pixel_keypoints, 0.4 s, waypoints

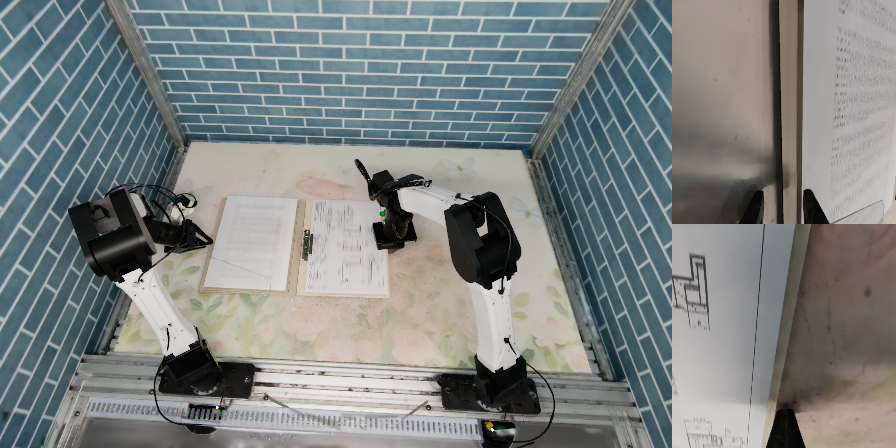R 147 67 1031, 1 57 82, 99 -12 7, 0. L -355 50 1044, 59 22 78, 80 -31 -52, 25. Camera 906, -1 -57 -82

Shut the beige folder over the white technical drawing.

R560502503552541502559539502 L335512496382523494369532498
